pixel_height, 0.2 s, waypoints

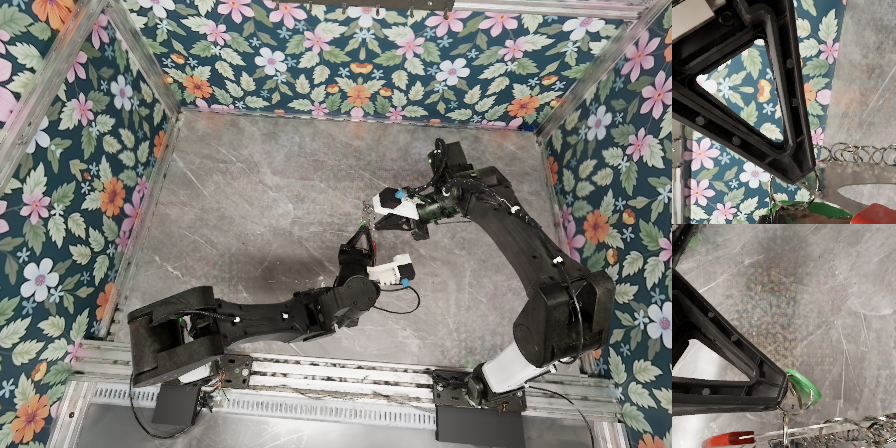R 101 687 302, -80 59 -8, -10 1 100, 1. L 63 683 284, 24 12 96, 8 99 -15, 2. Camera 884, 0 91 41, 100 0 0

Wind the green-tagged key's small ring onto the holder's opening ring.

R381225200500499502499 L366234202501524501498
